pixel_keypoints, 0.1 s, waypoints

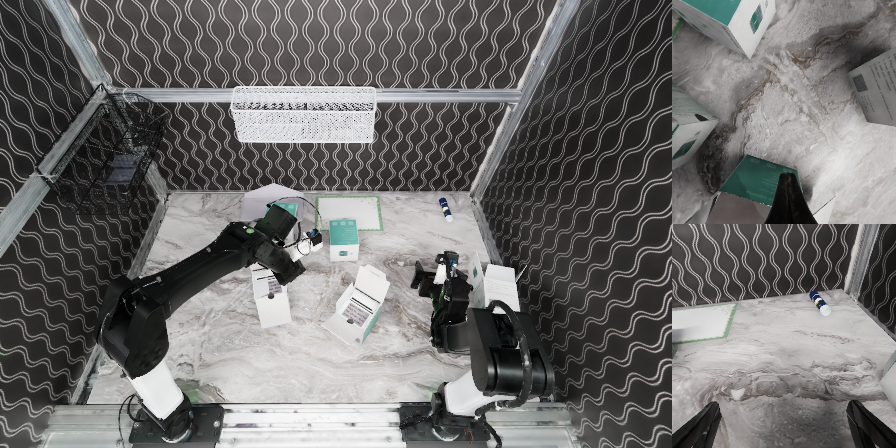R 278 123 933, 6 -57 82, 99 12 1, 92. L -102 126 872, 35 40 84, 55 64 -53, 0. Camera 895, 1 -63 -78

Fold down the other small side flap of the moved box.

R606612500578561500617568500 L429554495455579496451571496
